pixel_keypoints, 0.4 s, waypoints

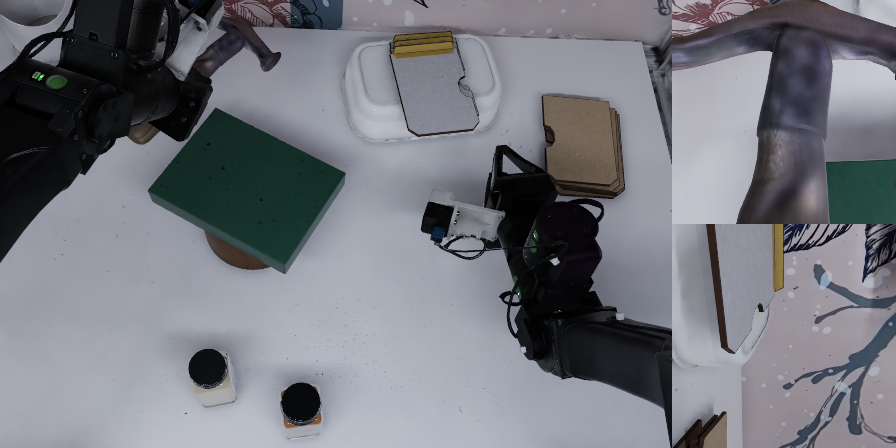R 207 -71 819, -11 -78 61, 1 -62 -79, 41. L -168 -159 733, 17 -28 94, 84 54 1, 31. Camera 833, 4 -45 -89

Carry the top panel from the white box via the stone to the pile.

R669511522639424518647378524 L303304500360297500344282500
